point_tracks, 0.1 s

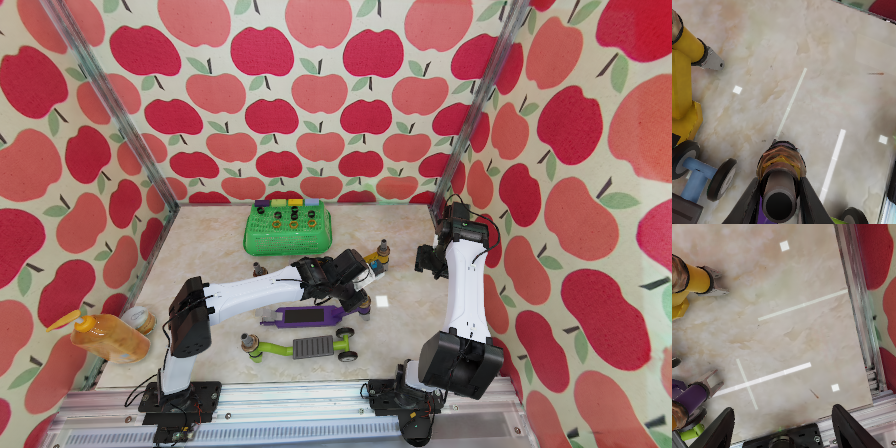R 267 131 766, 4 46 88, 96 22 -16, 65. L 74 204 791, 53 37 76, 42 66 -62, 27. Camera 879, 2 -66 -75
0: (445.6, 255.3, 0.659)
1: (416.7, 267.3, 0.772)
2: (448.0, 274.9, 0.759)
10: (339.8, 287.1, 0.700)
11: (365.7, 302.1, 0.777)
12: (357.8, 288.7, 0.806)

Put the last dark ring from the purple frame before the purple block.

0: (445.5, 255.3, 0.659)
1: (416.5, 267.3, 0.772)
2: (448.0, 274.9, 0.759)
10: (338.9, 284.0, 0.688)
11: (364.5, 298.3, 0.767)
12: (358.0, 287.3, 0.791)
